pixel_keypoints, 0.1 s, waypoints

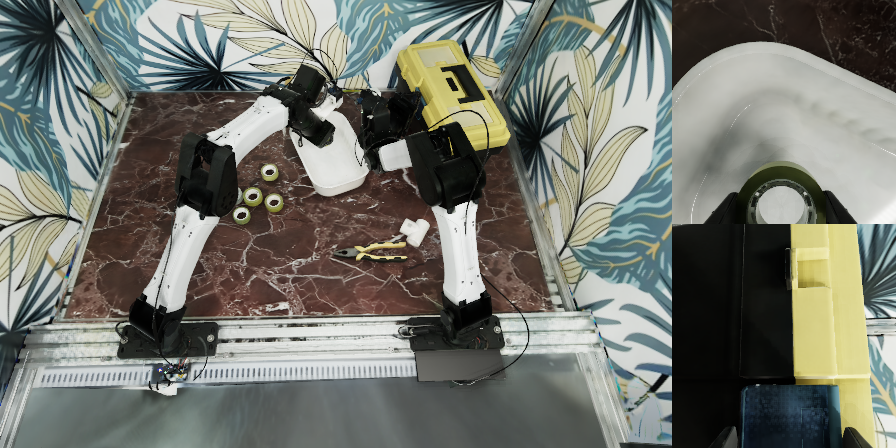R 199 -306 973, 66 -61 44, 13 -49 -86, 57. L -34 -237 1017, 33 7 94, 75 58 -31, 47. Camera 842, 1 -47 -88

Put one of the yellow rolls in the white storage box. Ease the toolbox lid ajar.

R550359503576341496585312505 L472347517497375518481360513
